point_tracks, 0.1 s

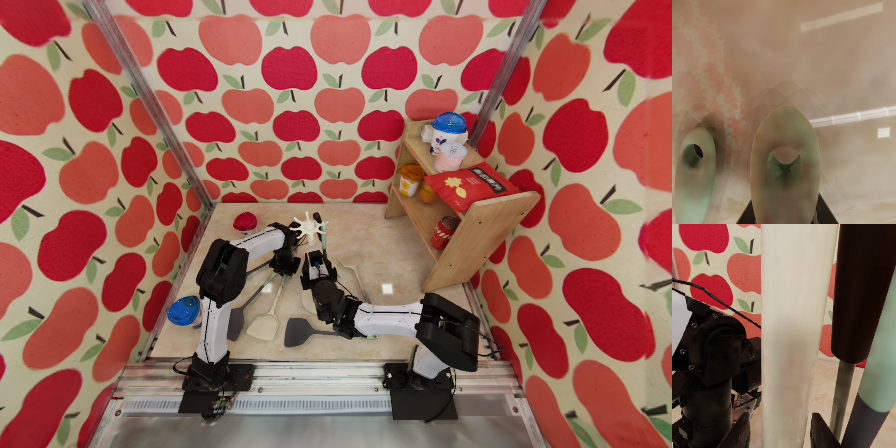R -69 97 762, -27 -73 63, 96 -23 15, 35. L -194 201 980, -8 70 71, 97 21 -10, 28. Camera 903, 0 -64 -77
0: (322.7, 291.2, 0.686)
1: (304.6, 258.1, 0.758)
2: (322.1, 253.7, 0.766)
10: (284.5, 256.5, 0.895)
11: (292.5, 276.5, 0.977)
12: (280.9, 273.7, 0.982)

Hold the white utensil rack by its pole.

0: (326.0, 300.8, 0.663)
1: (306.7, 265.3, 0.732)
2: (325.3, 260.8, 0.741)
10: (281.7, 249.5, 0.859)
11: (290.7, 269.2, 0.947)
12: (278.6, 266.3, 0.952)
